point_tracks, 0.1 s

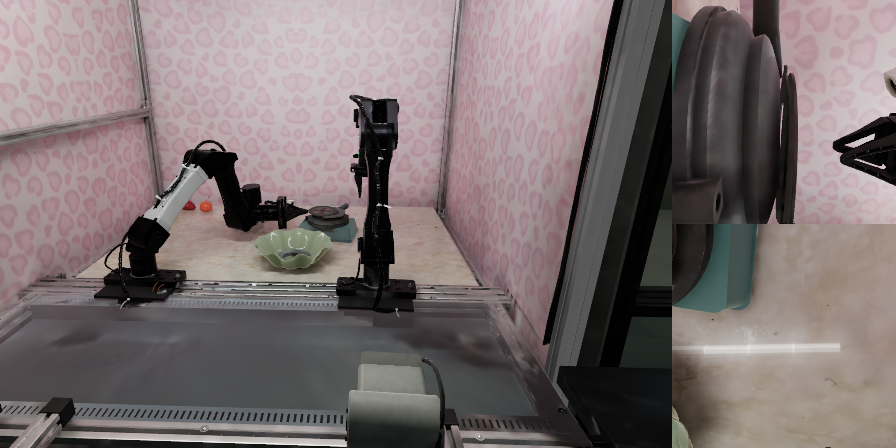R 93 -95 1376, -4 95 32, 100 6 -5, 27. L -107 -42 1485, 100 -4 1, -3 -95 -31, 0. Camera 536, 0 -94 -33
0: (367.9, 155.9, 1.338)
1: (357.9, 193.3, 1.378)
2: (372.8, 194.2, 1.375)
10: (269.3, 213.0, 1.483)
11: (304.3, 208.8, 1.482)
12: (304.7, 214.4, 1.488)

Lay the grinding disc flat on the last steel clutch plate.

10: (272.7, 214.0, 1.478)
11: (308.0, 209.5, 1.481)
12: (308.2, 215.1, 1.487)
